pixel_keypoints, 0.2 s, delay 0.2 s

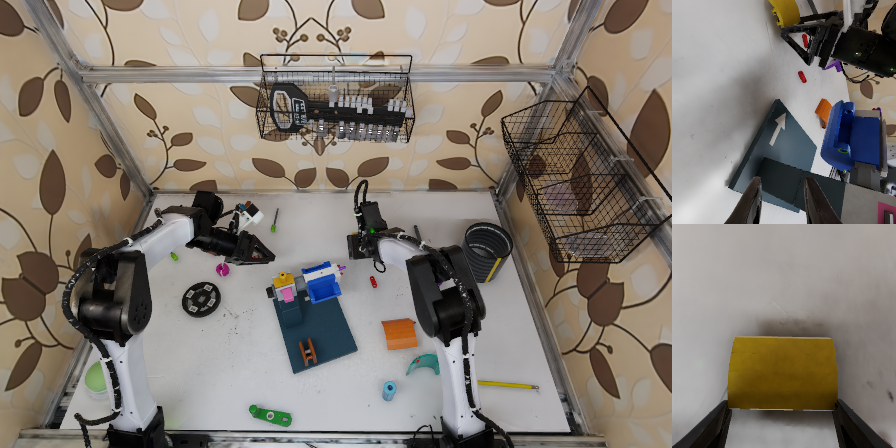R 87 61 1066, -5 6 100, 99 -11 6, 71. L -170 84 933, 84 35 42, 50 -22 -83, 28. Camera 901, -2 -63 -78

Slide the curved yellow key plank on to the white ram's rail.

R537525482522527486539523483 L385527500435548500428553500
